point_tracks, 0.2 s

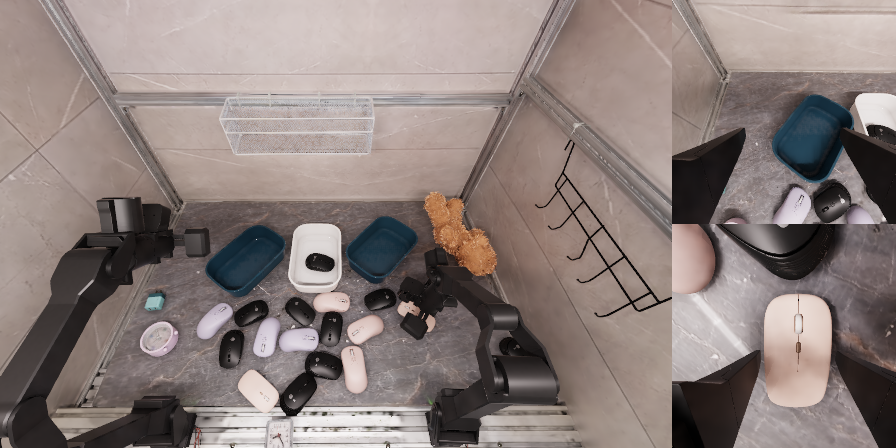R 238 261 802, -11 58 81, 61 -60 51, 68. L -366 30 655, 0 -15 99, 100 -1 0, 86. Camera 803, 0 -65 -76
0: (433.8, 298.9, 0.705)
1: (410.3, 325.4, 0.780)
2: (424.1, 302.2, 0.825)
10: (148.5, 248.6, 0.537)
11: (204.7, 236.3, 0.655)
12: (160.3, 236.6, 0.655)

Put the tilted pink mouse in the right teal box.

0: (433.4, 299.3, 0.708)
1: (410.0, 326.1, 0.781)
2: (424.0, 302.7, 0.827)
10: (148.5, 248.5, 0.537)
11: (204.8, 236.2, 0.655)
12: (160.4, 236.5, 0.655)
